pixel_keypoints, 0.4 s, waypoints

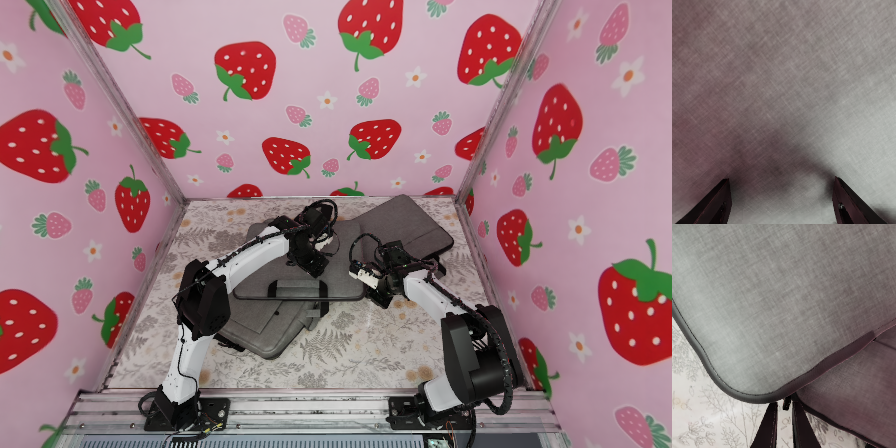R 108 210 886, -34 38 86, 51 -69 51, 13. L -75 134 923, 16 48 86, 78 48 -41, 70. Camera 879, -2 -63 -78

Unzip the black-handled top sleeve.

R555576522533605504534595502 L468543509488578505465553509
